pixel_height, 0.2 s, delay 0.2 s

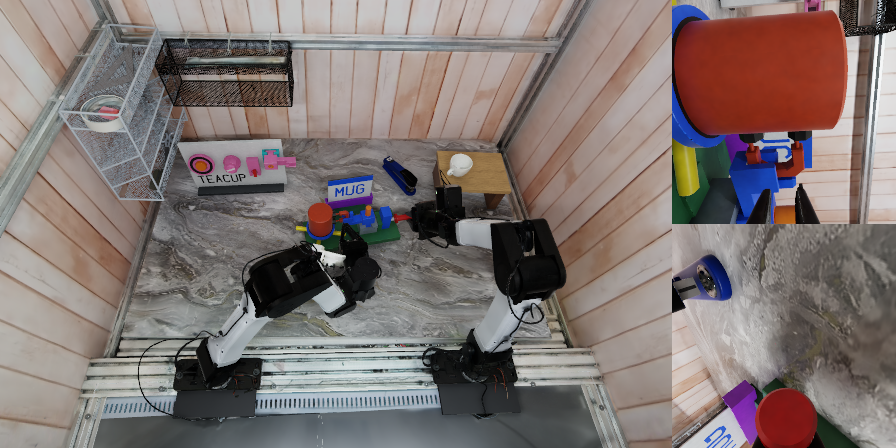R 235 907 607, -39 70 60, 14 69 -71, 16. L 43 847 523, -20 1 98, 7 -100 2, 15. Camera 950, 2 84 54, 100 -2 0

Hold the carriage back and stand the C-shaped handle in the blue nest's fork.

R419214043501504494484 L346227114502500497499
